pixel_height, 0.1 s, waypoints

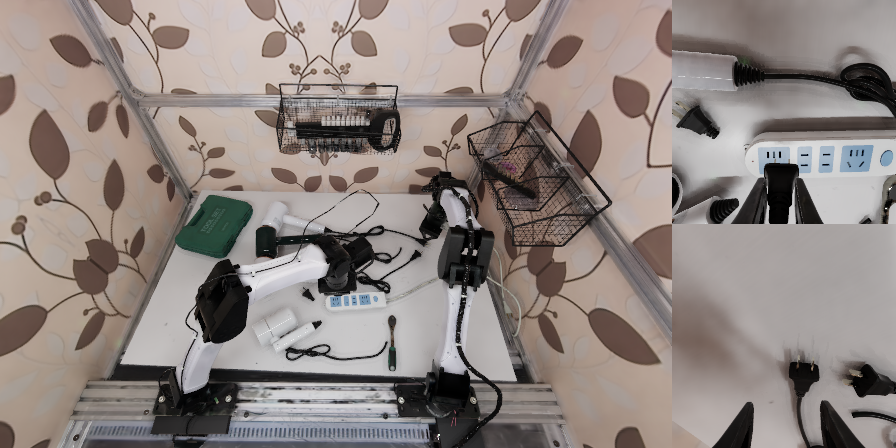R 320 818 623, 2 99 13, -54 12 -83, 46. L -2 789 395, 2 98 18, 100 -3 6, 19. Camera 878, -1 78 63, 100 1 0

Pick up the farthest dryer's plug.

R430233060500500499501 L334291085497497505481
